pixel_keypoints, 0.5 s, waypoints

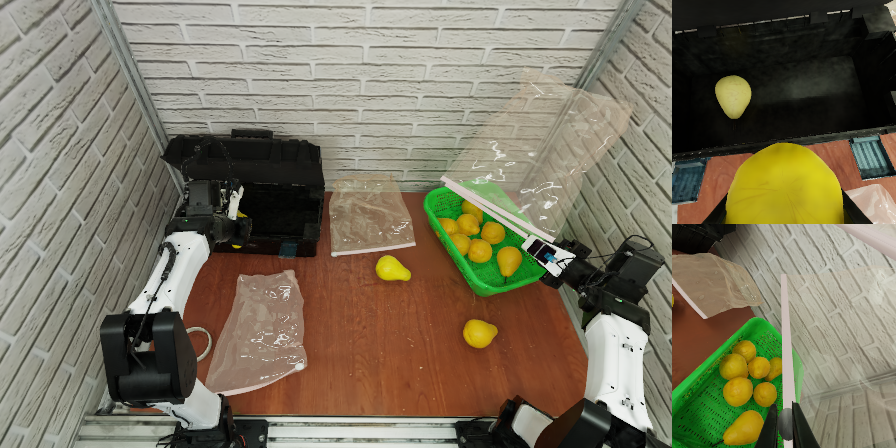R 421 40 760, -39 -51 77, 51 -81 -28, 10. L -248 8 890, 9 -3 100, 98 16 -8, 55. Camera 895, 1 -63 -78

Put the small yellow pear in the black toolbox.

R746580500692533498697522502 L388486582415481573394479568
